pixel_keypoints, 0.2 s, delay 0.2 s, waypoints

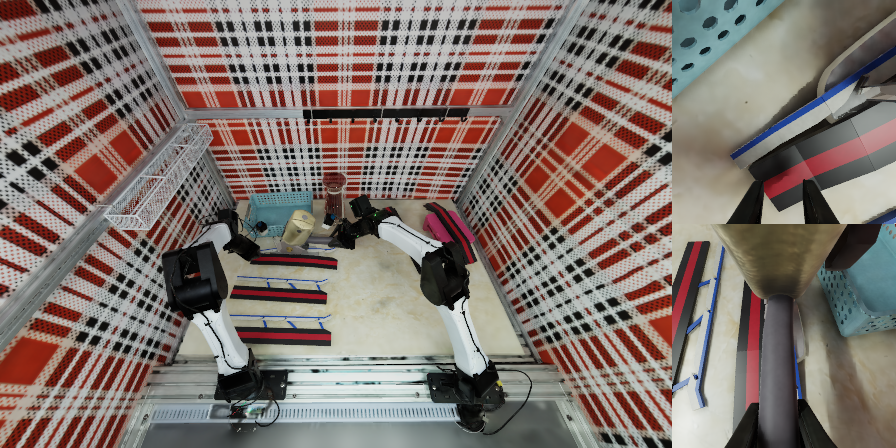R -17 67 838, -76 37 54, 10 -75 65, 24. L -327 119 887, 16 41 90, 83 44 -35, 27. Camera 798, 0 -64 -77

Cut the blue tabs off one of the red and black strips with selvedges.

R520508496494528506495521487 L403525525427547507421533523
